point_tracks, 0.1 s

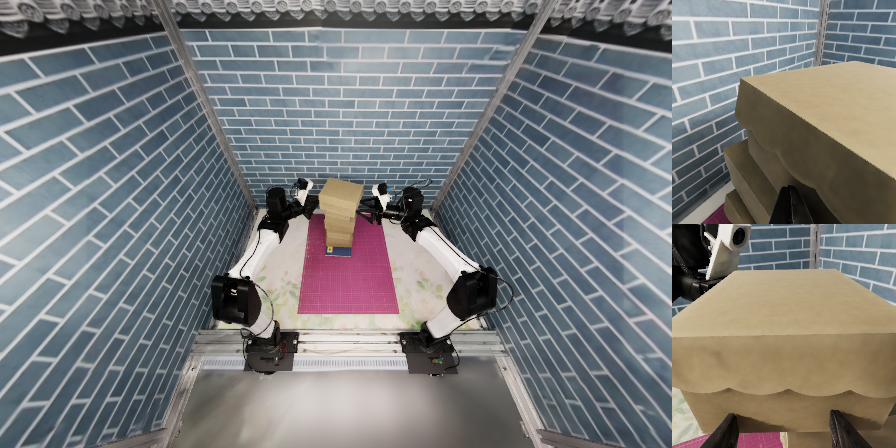R 99 -67 739, -94 -19 27, 32 -70 64, 56. L -63 -100 756, 80 -40 45, 60 60 -54, 2. Camera 884, 1 -64 -76
0: (392.5, 212.2, 0.707)
1: (358.9, 213.5, 0.715)
2: (363.4, 201.1, 0.763)
10: (293.5, 209.9, 0.702)
11: (321.9, 200.5, 0.750)
12: (318.9, 197.6, 0.762)

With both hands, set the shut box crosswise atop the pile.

0: (390.1, 206.0, 0.730)
1: (357.6, 207.4, 0.735)
2: (361.7, 194.7, 0.780)
10: (295.9, 203.0, 0.730)
11: (323.4, 194.1, 0.774)
12: (320.7, 191.3, 0.785)
